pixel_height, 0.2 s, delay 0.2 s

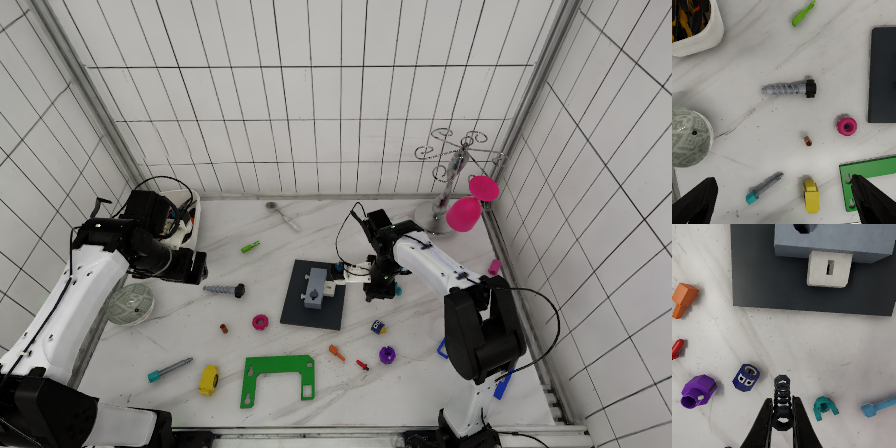R 80 788 448, -20 98 5, 7 -3 100, 14. L -341 662 429, 4 94 34, 99 1 -13, 94. Camera 893, -1 76 65, 100 1 0

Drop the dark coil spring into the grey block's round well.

R345287104498506498486 L183272232500500500500
